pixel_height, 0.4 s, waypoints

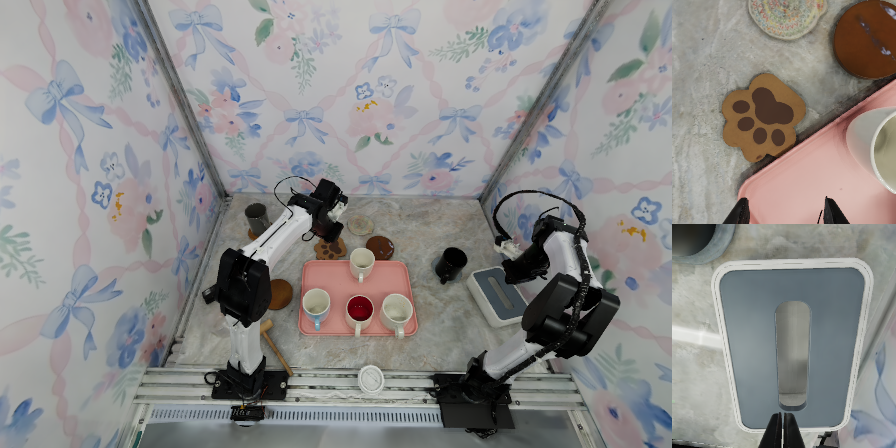R 541 762 398, 1 100 3, 97 -1 23, 4. L -7 727 543, 23 91 35, 83 0 -56, 39. Camera 902, 1 78 63, 100 -1 0

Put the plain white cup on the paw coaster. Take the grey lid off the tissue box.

R509283134495499501499 L350247141489516508501
